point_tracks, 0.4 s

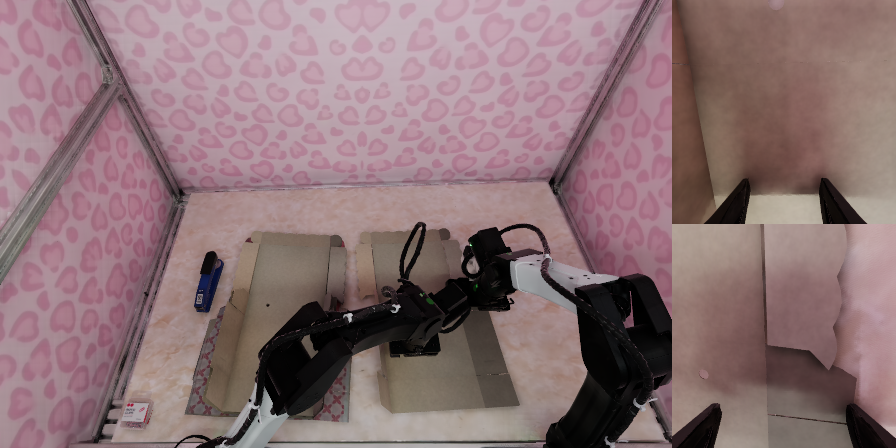R 312 189 956, -11 45 88, 99 4 10, 85. L 163 275 902, 5 48 87, 100 -6 -2, 48. Camera 897, -5 -63 -78
0: (489.3, 287.5, 0.850)
1: (445.4, 302.8, 0.951)
2: (487.6, 303.8, 0.961)
10: (414.9, 333.1, 0.797)
11: (423.6, 345.3, 0.901)
12: (393.4, 347.0, 0.902)

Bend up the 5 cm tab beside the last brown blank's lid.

0: (490.4, 281.3, 0.839)
1: (444.3, 296.9, 0.938)
2: (486.9, 298.7, 0.952)
10: (415.2, 335.1, 0.806)
11: (422.4, 346.5, 0.911)
12: (392.2, 348.1, 0.911)
